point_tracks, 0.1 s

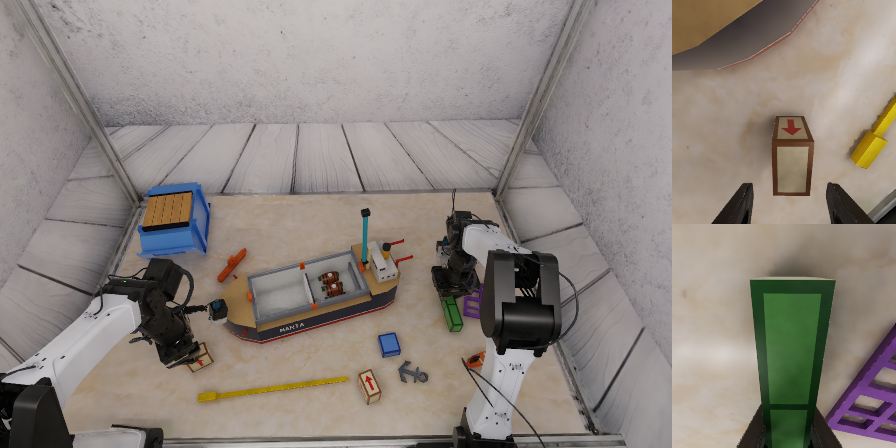R 280 180 954, 0 67 74, 100 -5 4, 26. L -316 267 817, 12 61 78, 51 64 -57, 49. Camera 865, -1 -66 -75
0: (459.5, 268.0, 0.865)
1: (438.9, 296.5, 0.953)
2: (457.0, 295.5, 0.955)
10: (162.4, 325.9, 0.723)
11: (193.7, 361.9, 0.798)
12: (184.2, 335.3, 0.837)

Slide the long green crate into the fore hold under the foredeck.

0: (462.2, 260.7, 0.845)
1: (442.8, 289.6, 0.935)
2: (457.4, 288.8, 0.936)
10: (162.4, 325.9, 0.723)
11: (193.7, 362.0, 0.798)
12: (184.2, 335.2, 0.837)
